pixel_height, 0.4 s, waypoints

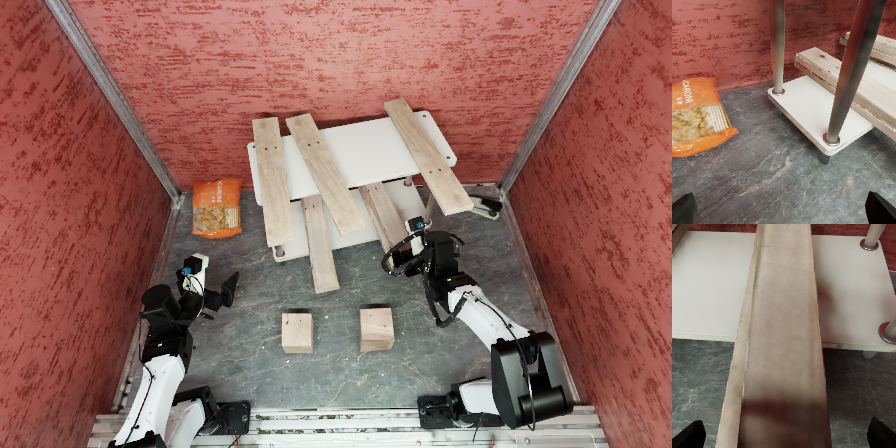R 185 863 493, -25 60 76, 95 0 32, 91. L -309 816 405, 34 27 90, 94 -1 -35, 93. Camera 1005, -1 83 56, 100 2 0

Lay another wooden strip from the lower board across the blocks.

R408244152504499502501 L219271190500500500499
